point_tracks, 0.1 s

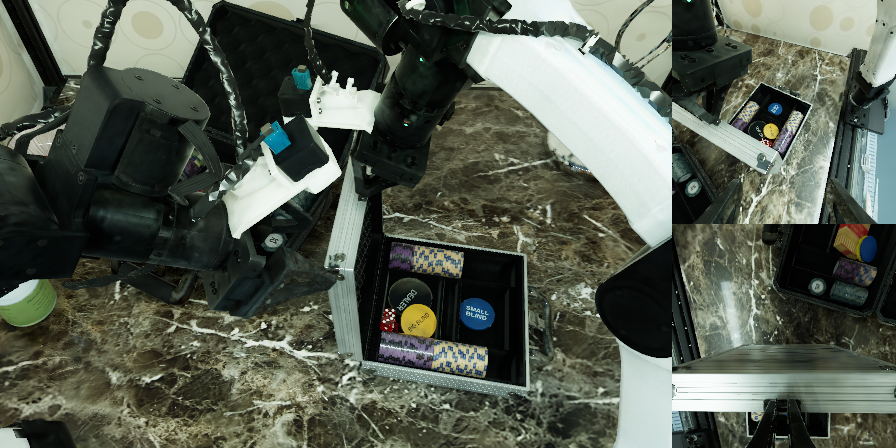R 32 -43 615, -31 55 78, 20 -76 62, 9. L -24 23 502, 76 17 62, 31 75 -58, 64. Camera 719, 0 -61 -79
0: (413.5, 103.0, 0.522)
1: (364.1, 193.2, 0.606)
2: (368.6, 173.4, 0.624)
10: (178.7, 227.3, 0.427)
11: (322.0, 289.9, 0.477)
12: (295.2, 214.6, 0.526)

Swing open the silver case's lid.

0: (413.8, 101.8, 0.523)
1: (363.3, 202.7, 0.599)
2: (372.5, 161.8, 0.635)
10: (178.6, 227.2, 0.427)
11: (322.0, 289.9, 0.477)
12: (295.0, 214.3, 0.526)
